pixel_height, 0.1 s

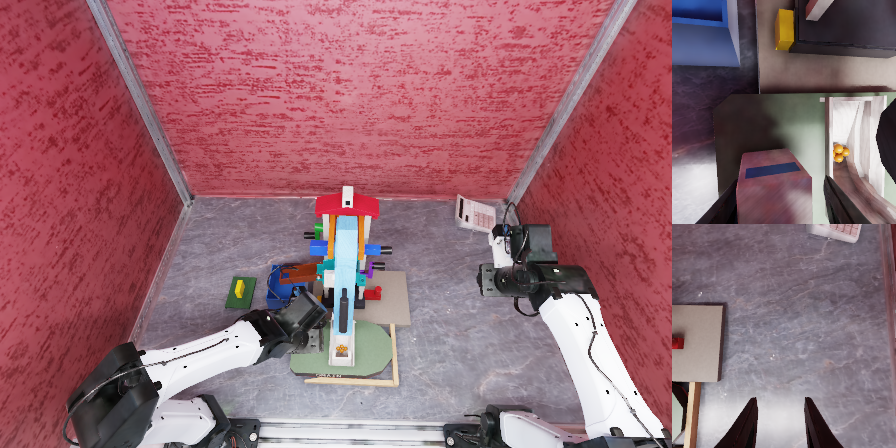R 351 673 404, 1 85 52, 100 0 -2, 33. L -61 824 327, 25 90 35, 97 -25 -5, 58. Camera 898, 0 76 65, 100 -1 0

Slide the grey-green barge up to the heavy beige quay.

R488279225501498500499 L309338076500500500500
